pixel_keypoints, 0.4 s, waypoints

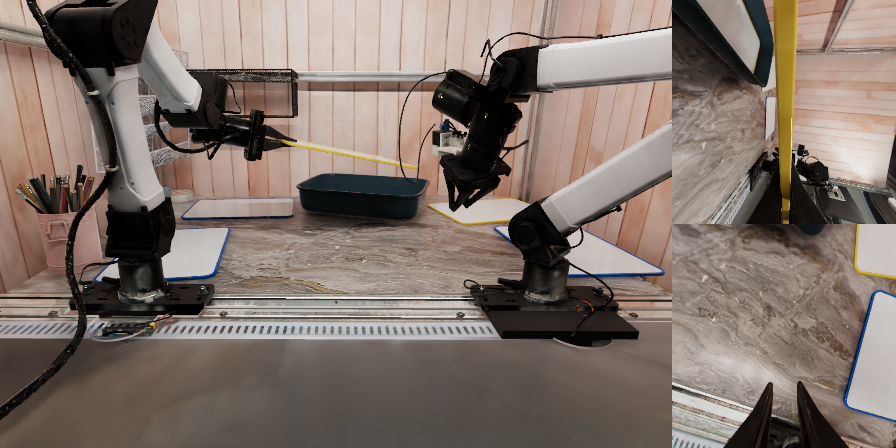R 224 -38 763, -10 71 70, 93 -19 32, 26. L -97 -175 905, 93 12 35, 20 -96 -21, 6. Camera 314, 0 -96 -29

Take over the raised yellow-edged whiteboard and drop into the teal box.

R616388504588457535612437533 L398364496456373497454387495
